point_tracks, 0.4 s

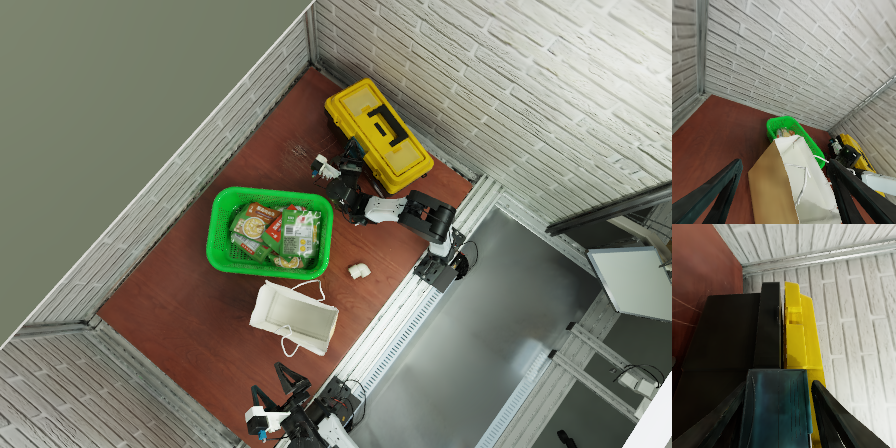R 47 -228 1351, 11 -96 26, 13 -25 -96, 62. L -155 354 1004, -60 -72 34, 63 -69 -36, 88. Camera 1443, 0 -17 -98
0: (347.0, 186.3, 1.320)
1: (349.1, 155.0, 1.391)
2: (353.4, 144.0, 1.312)
10: (298.0, 425.8, 0.964)
11: (281.6, 365.9, 0.985)
12: (254.4, 392.8, 1.024)

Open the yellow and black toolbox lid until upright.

0: (347.7, 185.8, 1.312)
1: (346.6, 157.1, 1.392)
2: (352.1, 144.2, 1.321)
